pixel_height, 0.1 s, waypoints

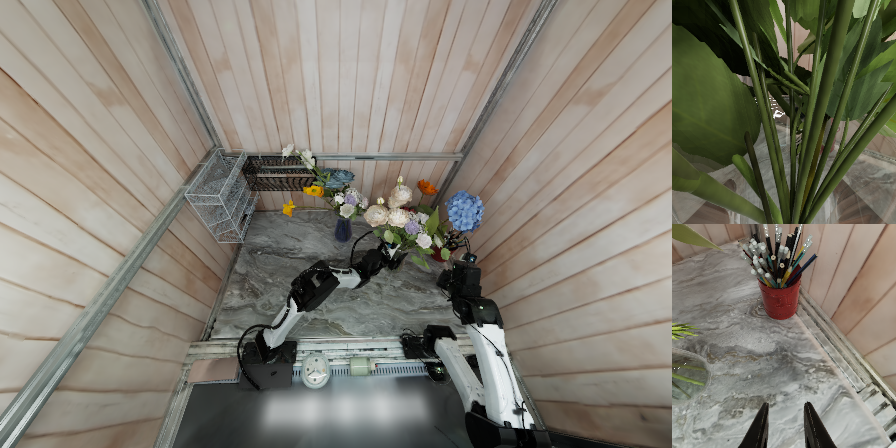R 436 684 320, 39 64 66, 86 1 -51, 23. L 285 731 471, 83 2 56, 56 0 -83, 67. Camera 897, 0 77 64, 100 -1 0

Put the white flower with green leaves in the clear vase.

R452276213499501500501 L400250162499500500459
